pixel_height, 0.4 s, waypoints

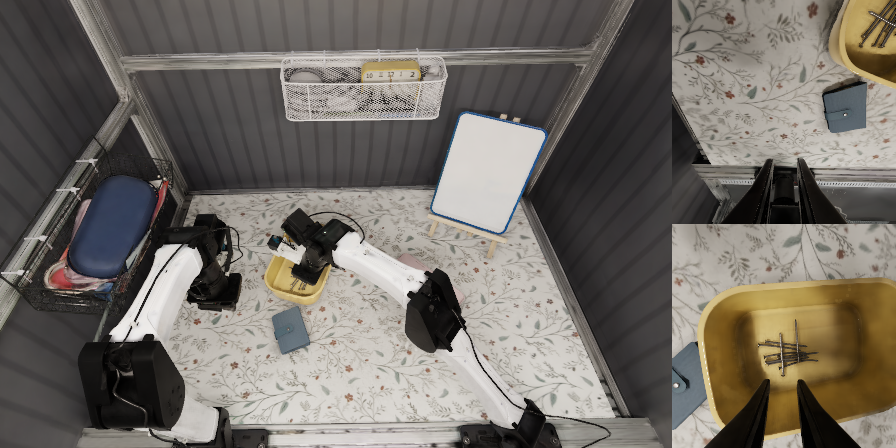R -102 808 490, -30 92 26, 41 -12 90, 28. L -268 741 358, 0 100 -2, 100 0 1, 23. Camera 890, -2 78 62, 100 2 0

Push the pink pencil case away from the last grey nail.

R367275132473550494501 L226306149500500500501
